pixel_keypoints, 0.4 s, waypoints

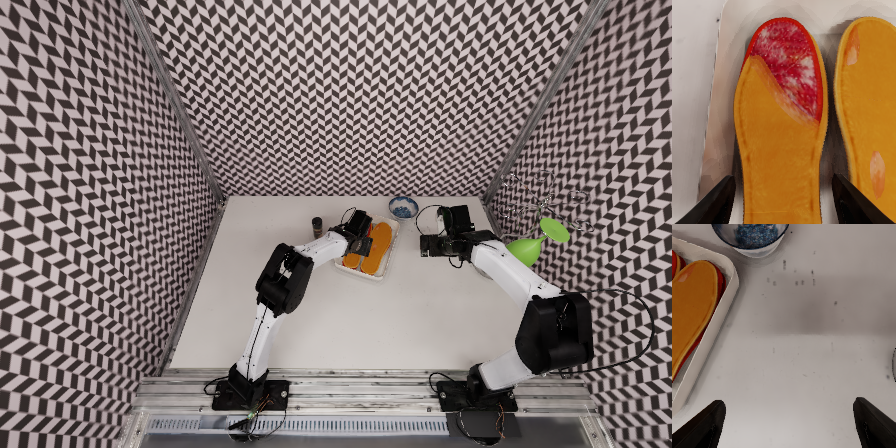R 323 71 905, 0 10 99, 100 -3 1, 90. L 75 72 1033, 19 9 98, 95 25 -21, 72. Camera 889, -1 -63 -78

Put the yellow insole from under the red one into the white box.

R615531500581533500617532500 L510510422527518432504509430
